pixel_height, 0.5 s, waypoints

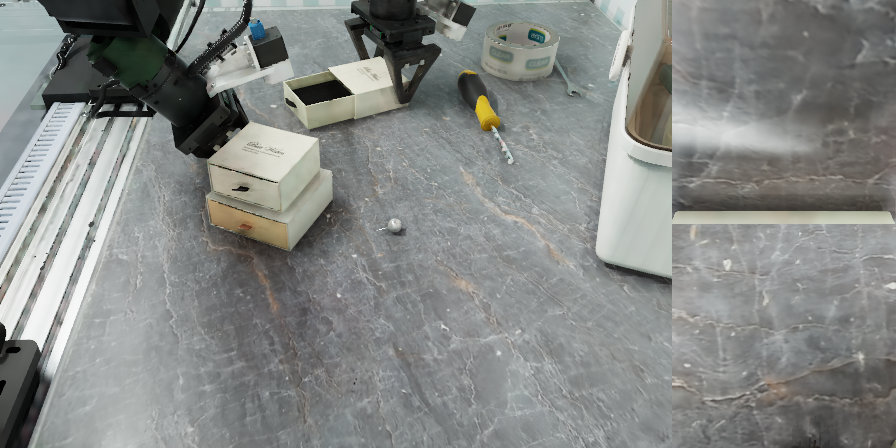R -96 374 574, 61 77 17, 28 -2 -96, 12. L 65 363 729, -2 100 1, 43 1 -90, 79. Camera 388, 0 64 77, 100 1 0

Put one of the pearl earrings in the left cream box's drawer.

R259093075500496500493 L387078025500500500498
